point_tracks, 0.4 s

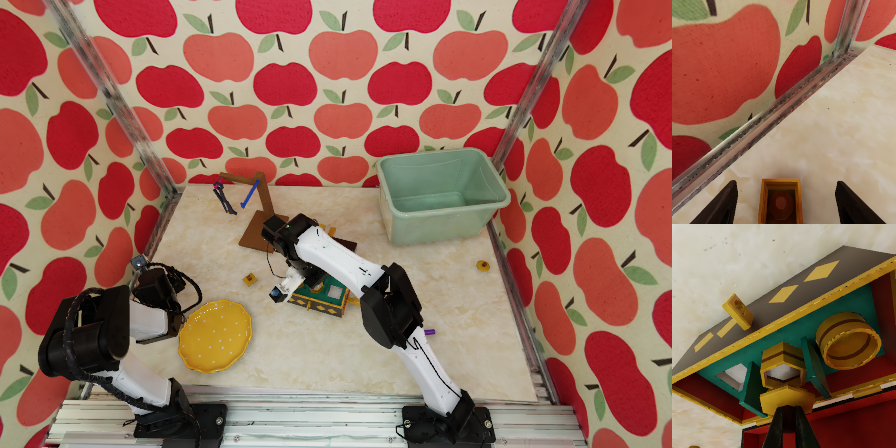R -58 143 873, 15 46 87, -68 -60 43, 10. L -516 152 925, -58 -31 75, 77 -52 38, 67. Camera 885, -1 -61 -79
0: (304.0, 260.5, 0.768)
1: (318.2, 280.4, 0.866)
2: (311.0, 273.0, 0.879)
10: (163.6, 297.1, 0.834)
11: (170.8, 268.5, 0.941)
12: (141.0, 286.2, 0.908)

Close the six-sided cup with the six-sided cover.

0: (303.9, 262.4, 0.775)
1: (317.4, 281.2, 0.874)
2: (312.6, 276.4, 0.883)
10: (163.7, 297.2, 0.834)
11: (170.9, 268.5, 0.942)
12: (140.9, 286.3, 0.908)
